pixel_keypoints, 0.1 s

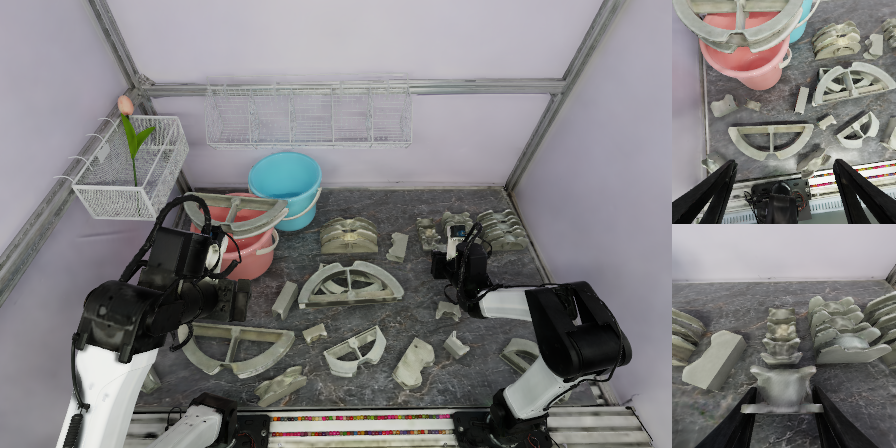R 302 83 961, -6 -36 93, 100 0 6, 53. L -208 125 620, 6 10 99, 99 10 -7, 92. Camera 864, 0 -64 -77

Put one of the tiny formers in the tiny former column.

R620576513599539506610538503 L355613500
